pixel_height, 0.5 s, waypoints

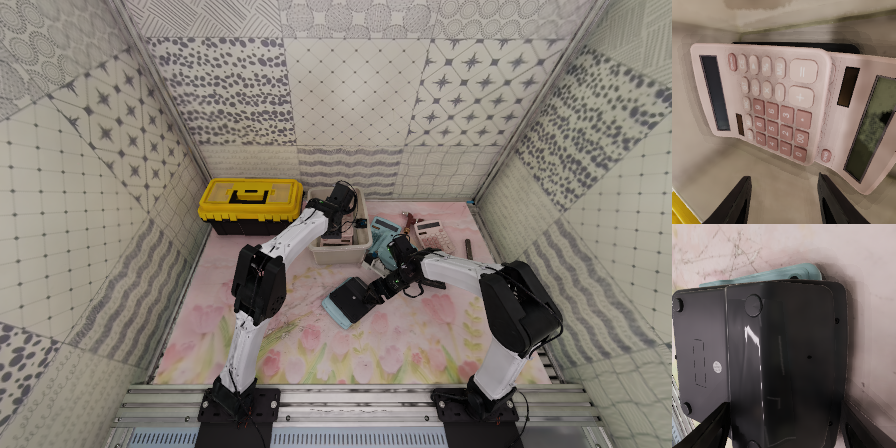R 120 764 324, -60 79 -11, 61 55 57, 79. L -14 678 547, -2 84 54, 0 54 -84, 49. Camera 799, 0 77 63, 100 0 0

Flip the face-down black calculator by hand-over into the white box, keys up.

R373297032499500498479 L331225138497500500501
